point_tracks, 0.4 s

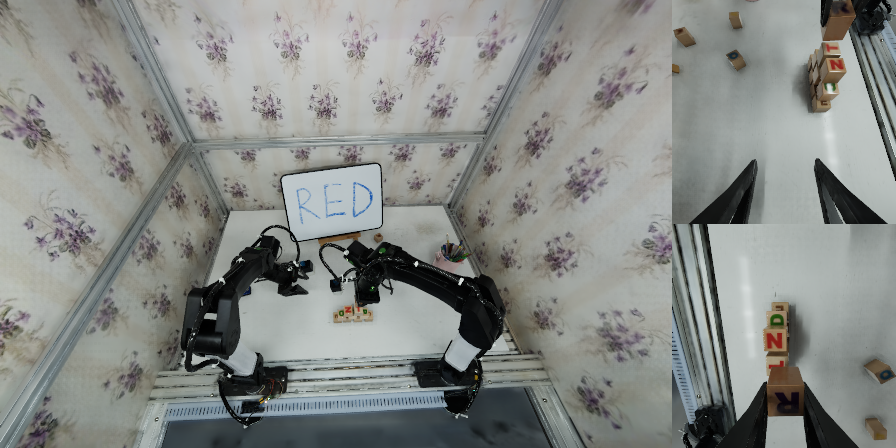R 78 248 811, -21 69 69, -4 -72 70, 29. L -107 214 865, 70 45 55, 4 75 -67, 52. Camera 910, 0 -66 -76
0: (371.0, 280.0, 0.728)
1: (360.5, 306.4, 0.794)
2: (358.9, 292.6, 0.828)
10: (276.7, 273.5, 0.799)
11: (304.9, 294.8, 0.841)
12: (305.8, 276.2, 0.889)

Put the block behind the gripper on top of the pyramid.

0: (366.3, 284.2, 0.709)
1: (354.6, 304.9, 0.789)
2: (354.1, 299.0, 0.802)
10: (276.7, 273.5, 0.799)
11: (304.9, 294.8, 0.841)
12: (305.8, 276.1, 0.889)
